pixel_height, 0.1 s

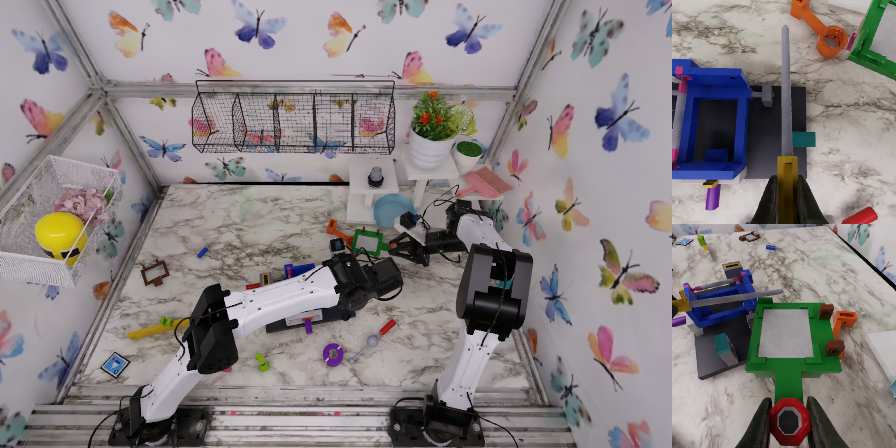R 164 731 520, -85 50 20, 22 -1 98, 24. L 23 735 406, -10 82 56, 98 -3 22, 14. Camera 881, 1 77 63, 100 -1 0

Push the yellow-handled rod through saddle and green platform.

R395248150500500500476 L337314156507492504486
